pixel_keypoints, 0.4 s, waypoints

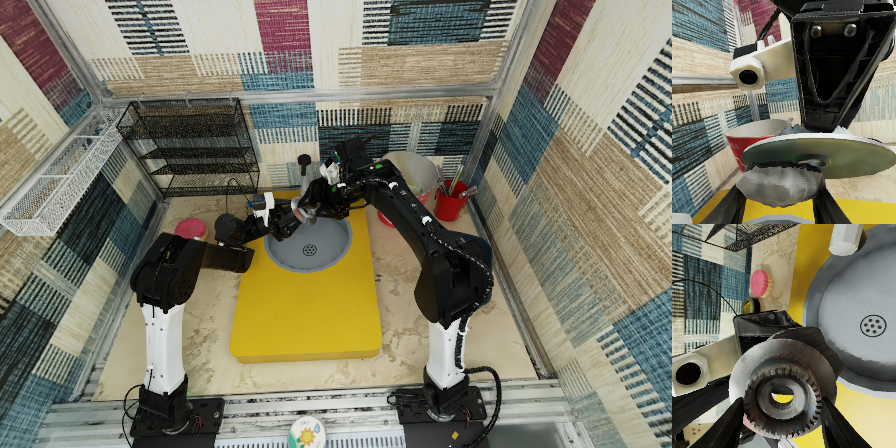R -64 -40 801, -72 27 64, 69 34 64, 54. L -93 -37 843, 93 -36 -6, 29 82 -50, 45. Camera 853, -2 -64 -77

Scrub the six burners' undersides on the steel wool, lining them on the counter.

R517457545475475549489485527 L424504497467492499463466494
